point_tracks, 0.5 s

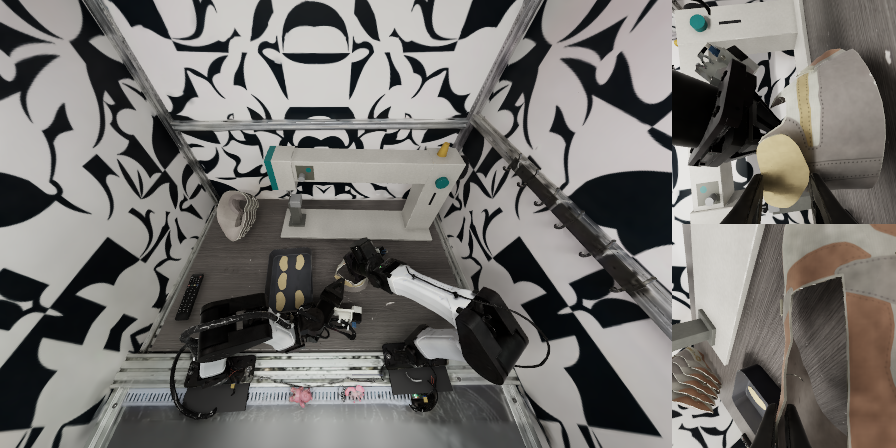R 47 141 781, -36 3 93, 39 92 12, 5. L 16 209 726, 49 -63 61, -13 64 76, 32. Camera 802, 1 -62 -78
0: (363.9, 266.3, 0.669)
1: (347.3, 258.3, 0.780)
2: (349.8, 264.2, 0.783)
10: (322.4, 314.2, 0.653)
11: (339.5, 286.7, 0.746)
12: (341.7, 280.5, 0.706)

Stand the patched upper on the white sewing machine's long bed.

0: (362.0, 269.5, 0.666)
1: (343.7, 264.6, 0.773)
2: (345.9, 269.3, 0.774)
10: (321.3, 316.9, 0.640)
11: (337.2, 288.5, 0.735)
12: (339.4, 282.6, 0.702)
